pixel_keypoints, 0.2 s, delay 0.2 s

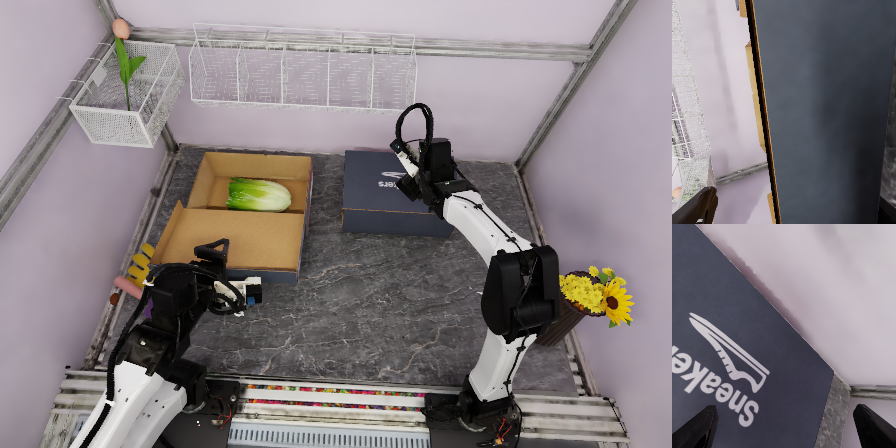R 219 -142 954, 5 -36 93, 70 -65 -29, 91. L -242 81 808, 21 -50 84, -12 84 53, 91. Camera 908, 2 -55 -83

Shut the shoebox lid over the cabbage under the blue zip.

R593435500567442501602394499 L354581433387553445382486429
